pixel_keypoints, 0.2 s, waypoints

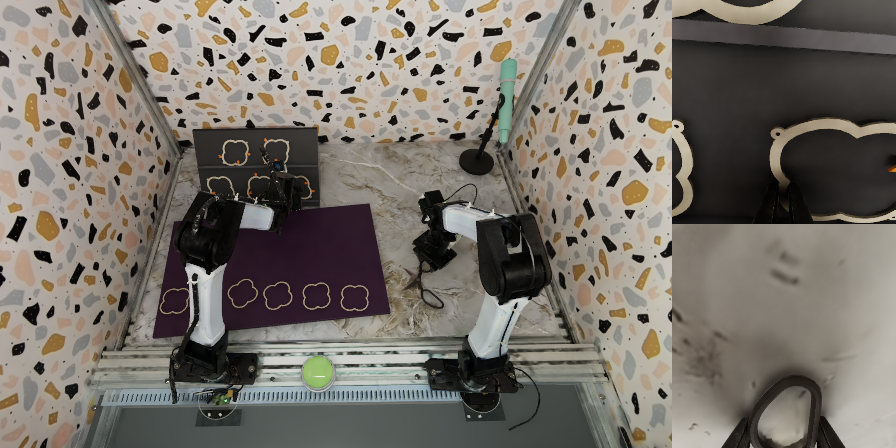R 262 112 1027, 1 56 83, 62 64 -45, 39. L -152 -98 1137, 2 -35 94, 99 -10 -5, 6. Camera 928, -2 -57 -82

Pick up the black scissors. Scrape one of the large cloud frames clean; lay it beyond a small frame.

R604513464592545459597553476 L444473472453455475448455475
